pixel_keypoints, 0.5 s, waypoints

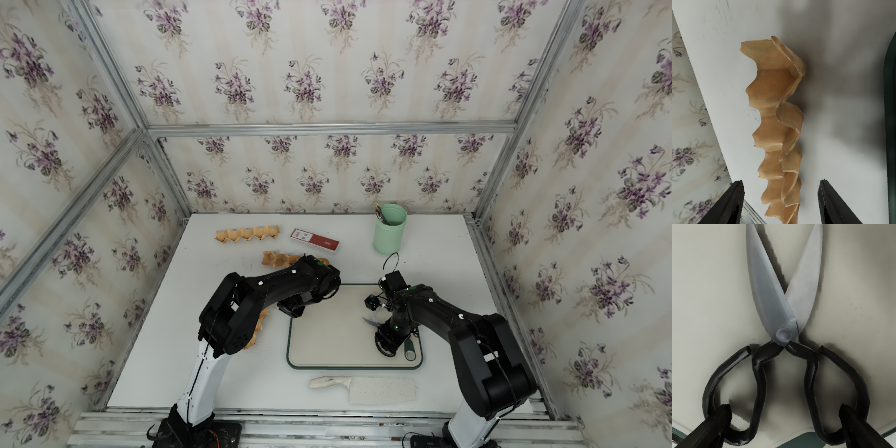R 167 324 904, -4 63 78, 71 -53 47, 75. L -183 235 940, -67 32 67, 68 62 38, 51. Camera 916, -2 -67 -74

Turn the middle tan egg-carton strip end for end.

R566644500548684503567652498 L456611535441628529426614534
